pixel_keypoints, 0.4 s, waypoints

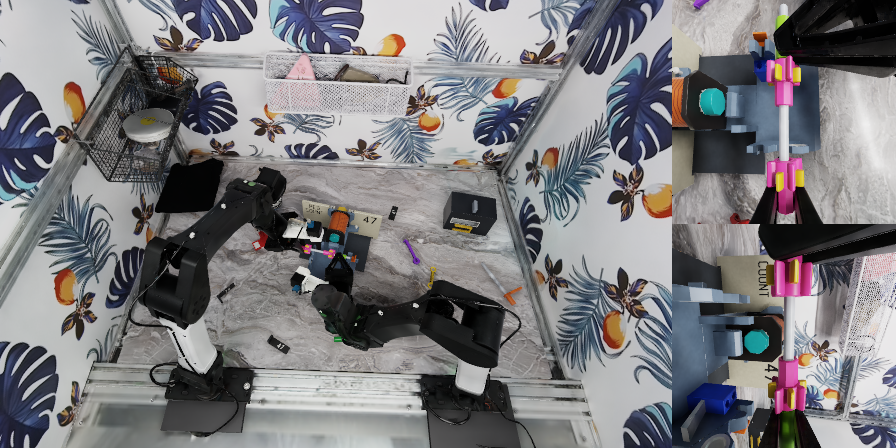R 7 89 897, 1 -73 68, 6 -68 -73, 10. L -93 60 912, 50 53 68, -22 84 -49, 11. Camera 936, 2 -56 -83

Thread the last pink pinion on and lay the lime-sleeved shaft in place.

R502613500501556497502548505 L439499499466540502468531497
